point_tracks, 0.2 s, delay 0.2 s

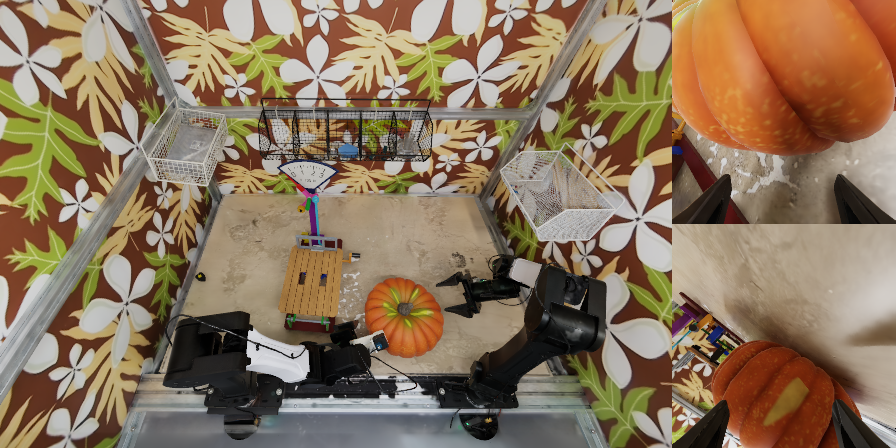R 333 224 858, -78 30 56, 33 94 -4, 74. L 69 319 802, 48 -11 87, 39 92 -10, 74. Camera 881, 0 -63 -78
0: (486.6, 290.7, 0.791)
1: (439.2, 282.5, 0.860)
2: (449.8, 311.9, 0.856)
10: (340.5, 357.3, 0.698)
11: (366.6, 351.2, 0.797)
12: (353.5, 319.8, 0.807)

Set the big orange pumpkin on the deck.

0: (484.2, 295.1, 0.795)
1: (437.5, 286.0, 0.867)
2: (447.4, 316.6, 0.855)
10: (340.4, 357.3, 0.698)
11: (366.6, 351.3, 0.797)
12: (353.4, 319.6, 0.807)
